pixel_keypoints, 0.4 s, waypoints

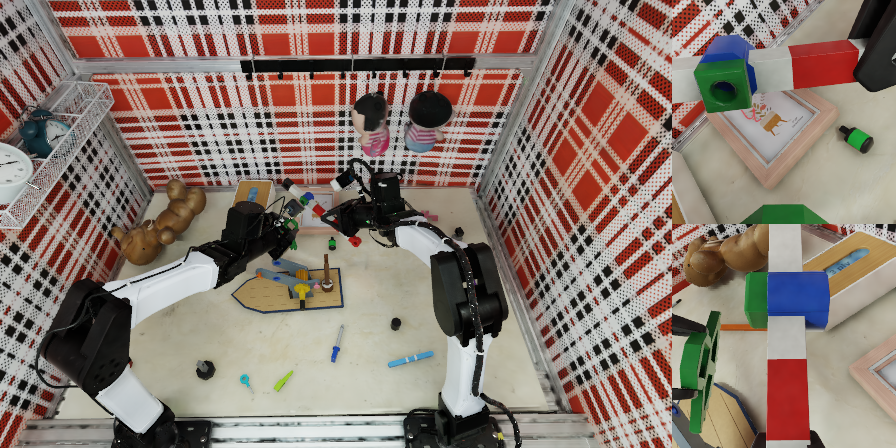R -22 -18 910, -86 0 51, 46 -43 78, 16. L -117 7 892, 44 -27 86, 68 73 -11, 35. Camera 879, -1 -64 -77

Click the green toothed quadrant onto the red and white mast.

R534489500490492507494487494 L431505495465476485458469480
